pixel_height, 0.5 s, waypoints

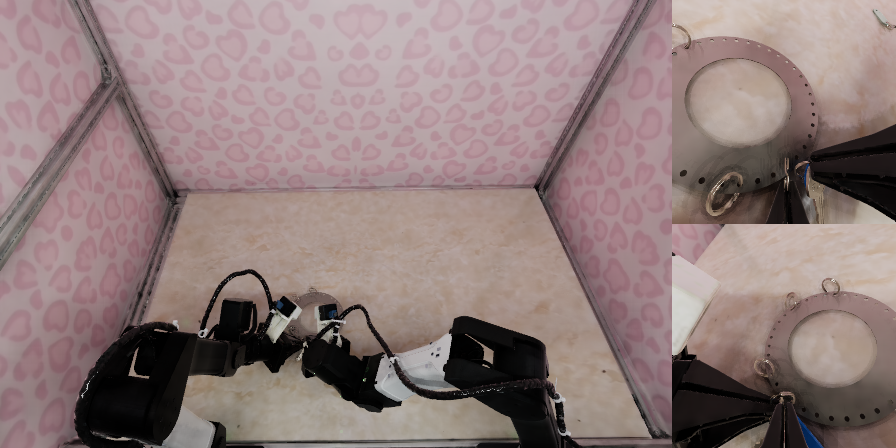R -69 839 362, -48 54 69, 88 36 32, 2. L -100 865 363, 72 63 30, 60 -34 -72, 2. Camera 879, -1 77 64, 100 1 0

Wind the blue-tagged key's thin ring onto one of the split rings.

R310341039500499501498 L299345015500500499498
